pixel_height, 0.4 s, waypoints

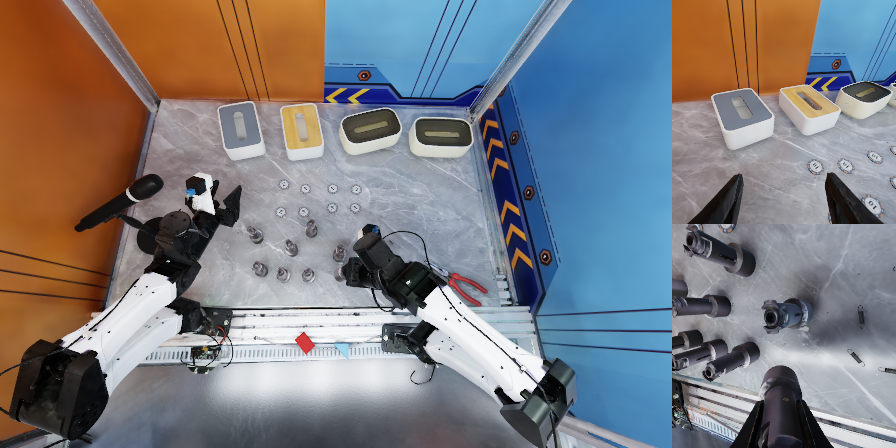R 76 732 133, -41 88 24, 91 42 -1, 24. L -242 671 330, 29 18 94, 96 -9 -28, 60. Camera 849, 5 94 33, 100 -5 0

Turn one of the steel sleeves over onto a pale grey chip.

R339245221484512564488 L248199252518550464499
